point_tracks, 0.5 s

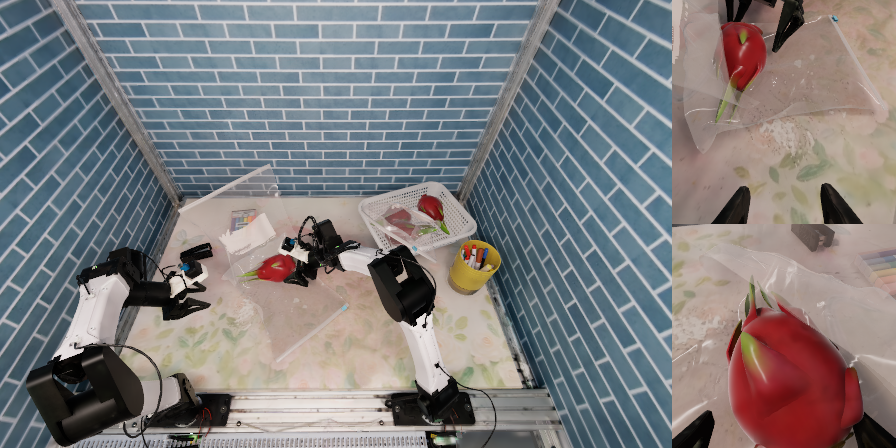R -147 139 965, -83 31 45, 8 -75 66, 93. L -345 190 784, 63 24 74, 43 68 -59, 50. Camera 889, 0 -64 -77
0: (320.6, 257.6, 0.911)
1: (286.7, 282.9, 0.928)
2: (293.1, 253.2, 1.002)
10: (152.9, 294.1, 0.696)
11: (205.3, 308.7, 0.763)
12: (200.6, 286.3, 0.805)

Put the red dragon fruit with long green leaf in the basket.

0: (315.5, 257.6, 0.919)
1: (281.6, 281.6, 0.940)
2: (289.6, 251.8, 1.014)
10: (152.9, 294.1, 0.696)
11: (205.3, 308.7, 0.764)
12: (200.6, 286.5, 0.805)
